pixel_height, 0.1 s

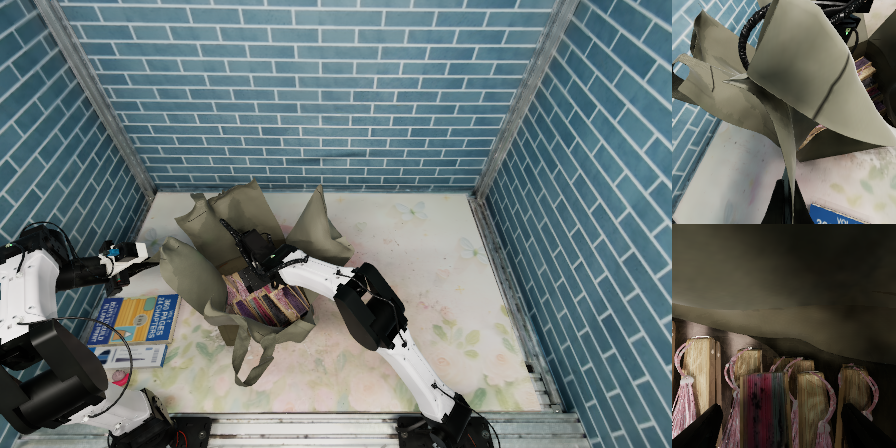R -199 844 523, -33 83 45, 80 -1 59, 82. L -390 640 422, 70 50 51, 33 41 -85, 4. Camera 880, 1 77 64, 100 -1 0

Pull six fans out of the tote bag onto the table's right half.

R263275026498499499501 L153262240500500500499
